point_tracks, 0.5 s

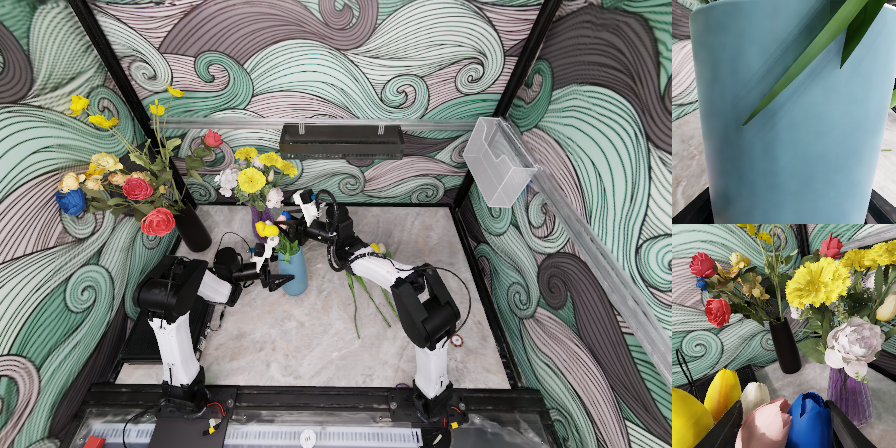R -150 -15 809, -91 -30 28, 40 -50 77, 56. L -147 130 893, 98 -14 15, 21 72 -66, 87. Camera 886, 0 -66 -75
0: (321.1, 231.6, 0.776)
1: (276.0, 225.4, 0.780)
2: (290.3, 212.6, 0.838)
10: (250.5, 271.5, 0.875)
11: (291.1, 279.4, 0.857)
12: (287.8, 251.8, 0.928)

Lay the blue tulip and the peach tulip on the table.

0: (319.9, 209.2, 0.712)
1: (271.6, 202.1, 0.719)
2: (286.1, 190.4, 0.771)
10: (250.3, 271.6, 0.875)
11: (290.7, 277.2, 0.863)
12: (287.8, 253.7, 0.922)
